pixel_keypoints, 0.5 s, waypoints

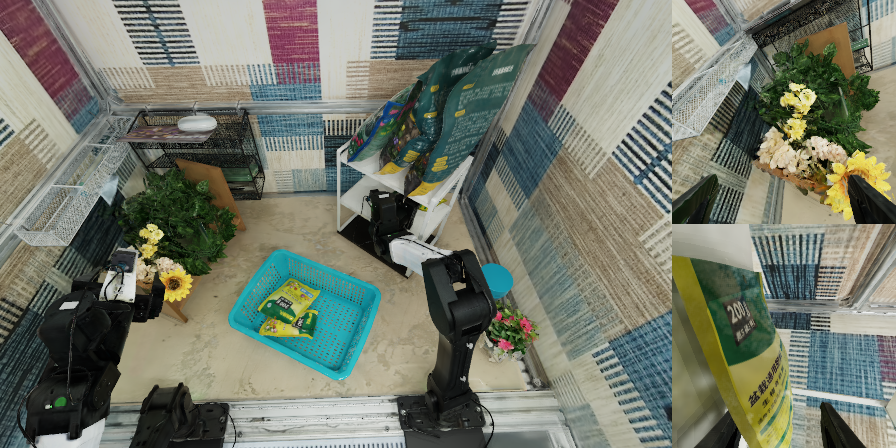R 236 -64 913, 67 -47 58, 11 -71 -70, 55. L -414 103 617, -29 -53 79, 87 19 45, 94. Camera 893, -1 -62 -78

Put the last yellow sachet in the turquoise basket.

R557494503575481506582450499 L277648500
